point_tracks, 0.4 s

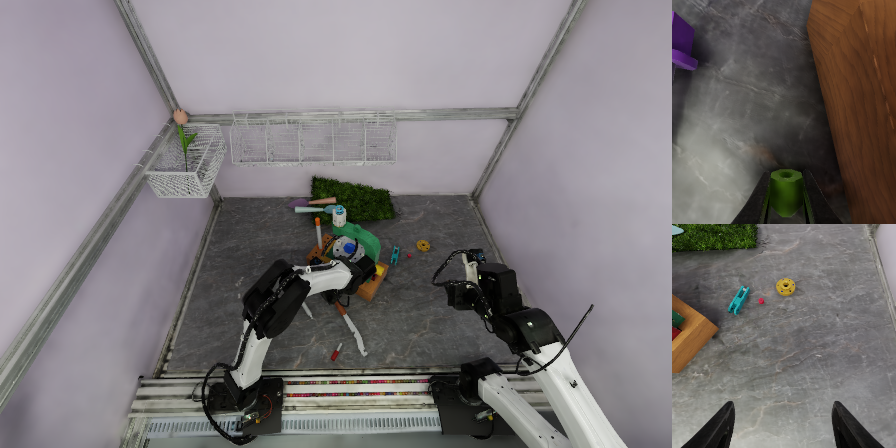R 337 166 747, -1 -11 99, 100 -2 1, 66. L -28 221 941, -34 27 90, 70 -57 43, 20. Camera 888, 0 -63 -78
0: (483.9, 302.7, 0.627)
1: (444.1, 285.5, 0.746)
2: (475.6, 284.8, 0.747)
10: (340.4, 286.3, 0.833)
11: (332.0, 284.5, 0.950)
12: (323.6, 292.5, 0.932)

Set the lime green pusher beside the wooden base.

0: (483.9, 302.8, 0.627)
1: (444.0, 285.6, 0.746)
2: (475.7, 284.9, 0.747)
10: (338.5, 284.6, 0.807)
11: (329.1, 284.3, 0.921)
12: (321.5, 290.8, 0.906)
